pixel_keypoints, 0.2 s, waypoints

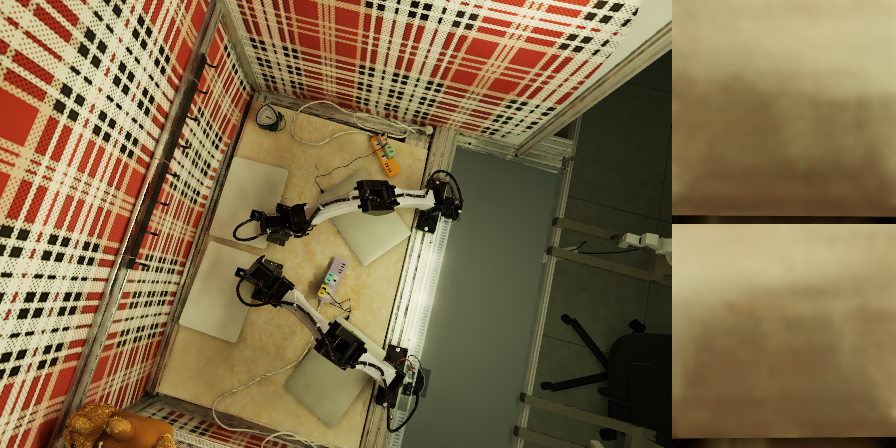R -217 5 1412, -45 4 89, 26 -95 17, 93. L -260 195 1379, -45 1 89, 31 -93 17, 93. Camera 1406, 0 -17 -98

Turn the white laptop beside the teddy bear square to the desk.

R449497504432519503443475502 L432588499426556497414606495
